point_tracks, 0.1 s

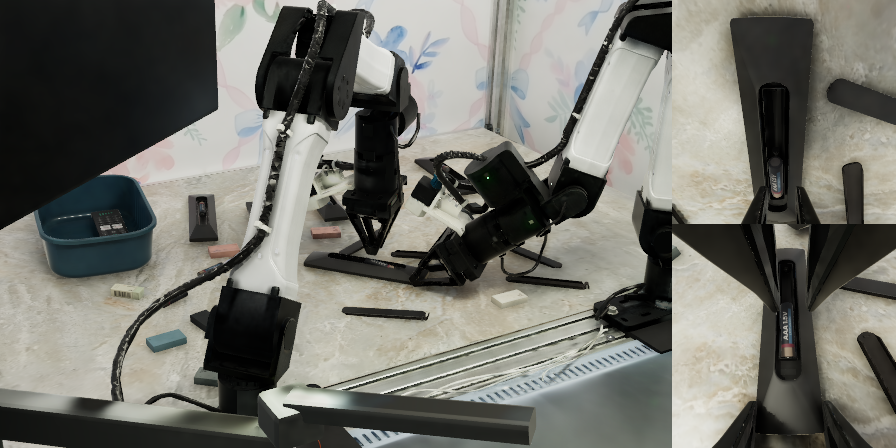R 124 67 1404, -75 45 49, 34 -37 86, 43. L 55 26 1418, 0 90 43, 34 -41 85, 15. Camera 639, 1 -92 -40
0: (493.7, 234.0, 1.345)
1: (417.4, 281.0, 1.377)
2: (429.4, 262.6, 1.432)
10: (375.9, 164.4, 1.366)
11: (378.2, 237.3, 1.432)
12: (370.5, 247.7, 1.403)

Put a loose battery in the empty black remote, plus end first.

0: (493.7, 234.0, 1.345)
1: (418.5, 279.3, 1.382)
2: (428.4, 264.1, 1.427)
10: (374.9, 165.7, 1.366)
11: (375.7, 240.7, 1.426)
12: (371.3, 246.7, 1.409)
